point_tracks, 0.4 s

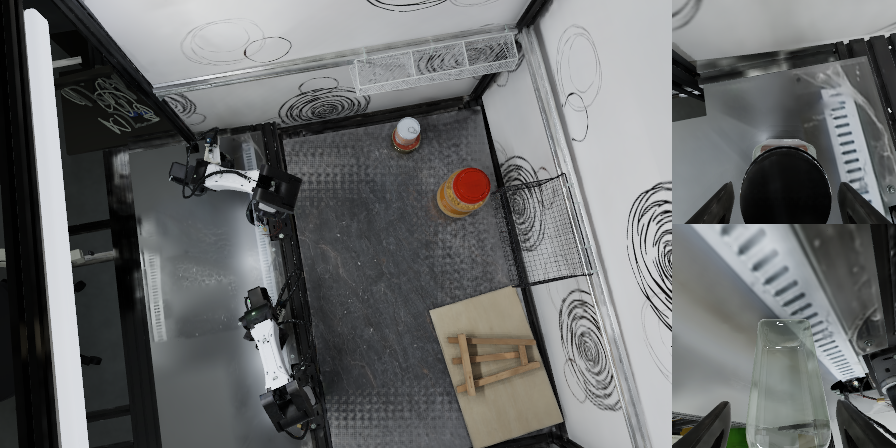R -215 365 1417, -15 53 84, 92 39 -9, 70. L -375 -194 1493, 1 -41 91, 100 1 -1, 70. Camera 1537, 0 -16 -99
0: (266.9, 329.3, 1.317)
1: (252.9, 336.4, 1.421)
2: (279.4, 348.6, 1.413)
10: (210.7, 175.7, 1.383)
11: (234.3, 164.2, 1.492)
12: (206.5, 164.0, 1.493)

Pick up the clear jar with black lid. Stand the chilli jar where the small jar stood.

0: (267.7, 329.9, 1.321)
1: (253.1, 337.5, 1.424)
2: (279.8, 349.2, 1.418)
10: (212.5, 174.6, 1.407)
11: (235.4, 163.9, 1.516)
12: (208.3, 164.3, 1.518)
